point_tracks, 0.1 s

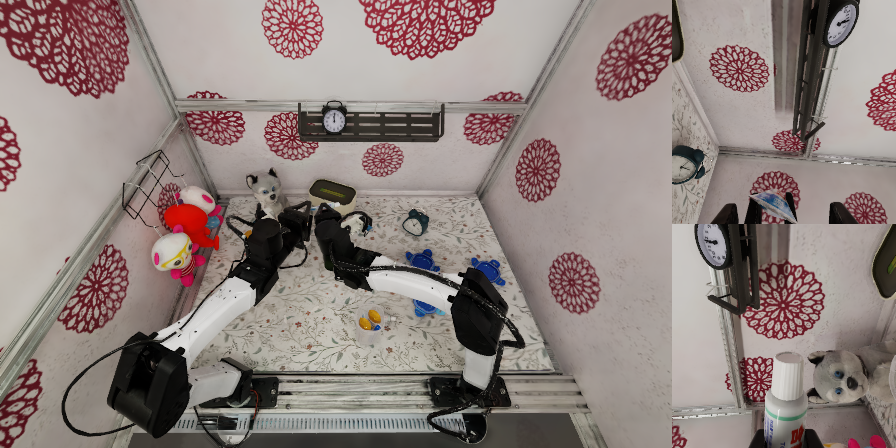R -33 -40 776, -18 -69 70, 2 71 71, 15. L -77 -33 758, 42 -64 64, 0 -70 -71, 45. Camera 879, 0 -64 -77
0: (331.6, 241.3, 0.692)
1: (323.9, 204.8, 0.763)
2: (324.5, 214.1, 0.788)
10: (283.8, 242.2, 0.682)
11: (306.9, 202.9, 0.735)
12: (308.6, 220.4, 0.781)

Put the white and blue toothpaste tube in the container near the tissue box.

0: (331.8, 241.1, 0.692)
1: (324.0, 205.0, 0.764)
2: (324.5, 213.3, 0.786)
10: (283.6, 242.8, 0.683)
11: (306.6, 203.7, 0.737)
12: (308.2, 221.2, 0.783)
